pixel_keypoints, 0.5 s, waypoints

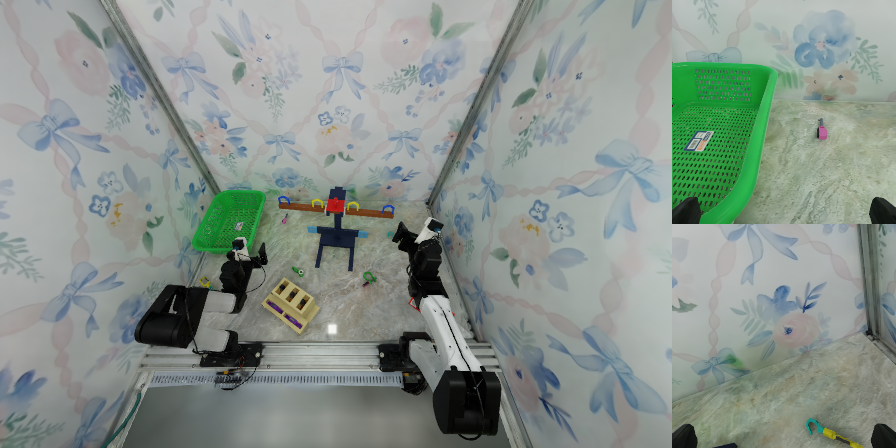R 273 19 778, 11 -68 72, 93 32 16, 93. L -343 90 894, -2 -70 71, 100 -3 0, 93. Camera 898, 0 -63 -78

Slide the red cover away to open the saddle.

R560564412548520445562527430
